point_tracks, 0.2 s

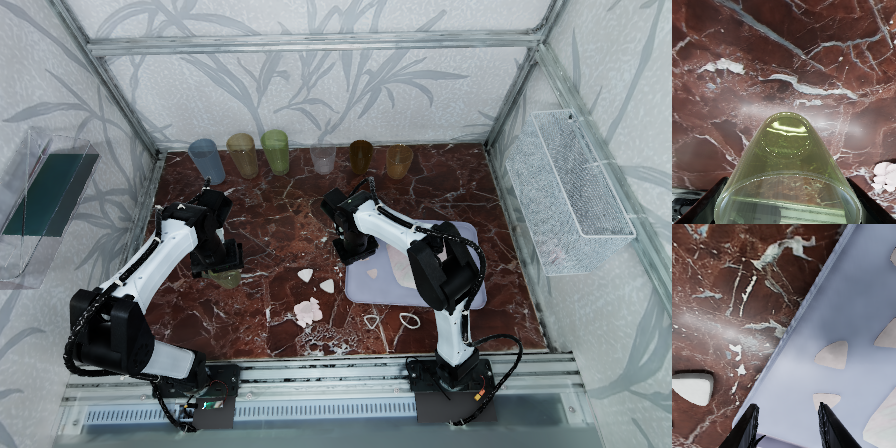R 51 95 995, 2 52 85, 91 -36 20, 41. L -278 116 912, 1 52 85, 97 -21 11, 72. Camera 963, -1 -51 -86
0: (355.7, 237.1, 0.893)
1: (344.6, 263.3, 0.989)
2: (364.9, 254.7, 1.001)
10: (209.5, 248.2, 0.809)
11: (242.8, 266.5, 0.917)
12: (205.6, 274.7, 0.907)

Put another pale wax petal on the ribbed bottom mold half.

0: (364.2, 232.6, 0.909)
1: (352.1, 259.1, 1.004)
2: (372.0, 250.1, 1.017)
10: (209.5, 248.2, 0.809)
11: (238.7, 267.4, 0.916)
12: (209.7, 273.7, 0.908)
